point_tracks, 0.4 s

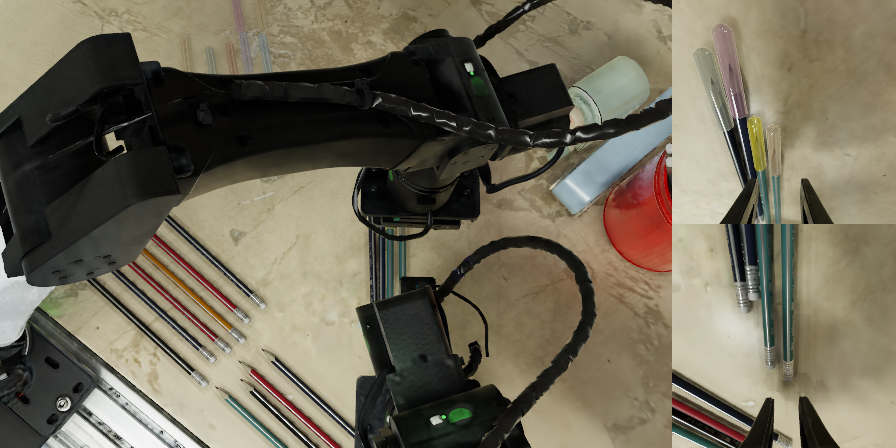R 64 171 707, -3 14 99, 100 3 3, 20. L 72 -10 740, -2 32 95, 100 4 1, 29. Camera 756, 0 -23 -97
0: (424.5, 422.8, 0.589)
1: (384.1, 407.6, 0.707)
2: (426.7, 408.7, 0.708)
10: (425.6, 166.0, 0.626)
11: (435.3, 214.9, 0.740)
12: (384.4, 213.1, 0.740)

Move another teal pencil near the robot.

0: (427.1, 410.4, 0.602)
1: (386.8, 397.8, 0.720)
2: (428.9, 398.8, 0.721)
10: (426.0, 162.7, 0.626)
11: (436.2, 212.8, 0.740)
12: (384.7, 210.9, 0.740)
